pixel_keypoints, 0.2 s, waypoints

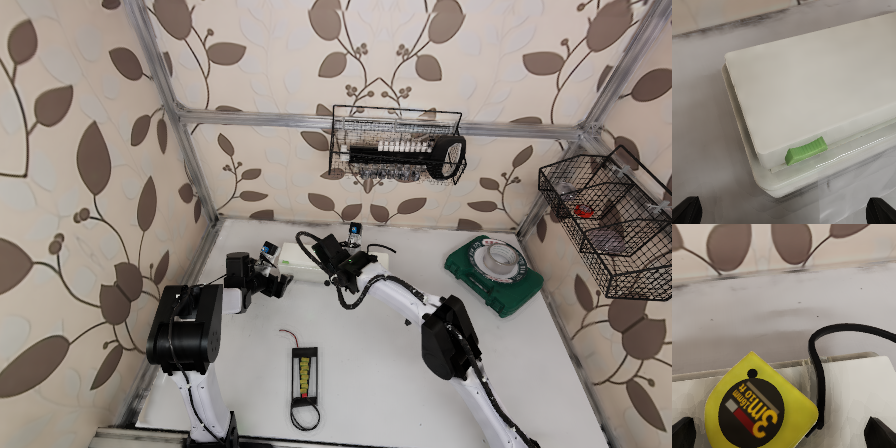R 60 97 959, 27 -15 95, 95 19 -24, 92. L -180 148 987, 42 -13 90, 86 36 -35, 91. Camera 872, 1 -70 -72

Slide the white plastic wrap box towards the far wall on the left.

R516559469498533467539543482 L416588500458584498427560502
